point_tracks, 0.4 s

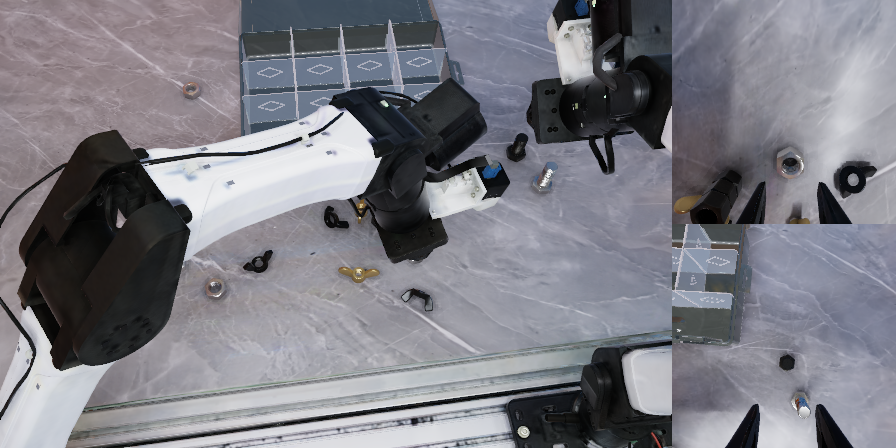R 251 -129 727, -8 -10 99, 99 -12 6, 40. L 94 19 743, 26 40 88, 29 84 -46, 38. Camera 706, 0 -49 -87
0: (601.8, 104.4, 0.608)
1: (525.7, 116.2, 0.725)
2: (575.3, 110.9, 0.729)
10: (397.6, 196.0, 0.637)
11: (423.0, 261.0, 0.729)
12: (406.2, 219.4, 0.756)

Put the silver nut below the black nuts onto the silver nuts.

0: (601.5, 104.4, 0.608)
1: (525.5, 116.1, 0.725)
2: (575.4, 110.7, 0.729)
10: (398.7, 199.9, 0.646)
11: (424.4, 263.8, 0.738)
12: (407.3, 221.8, 0.765)
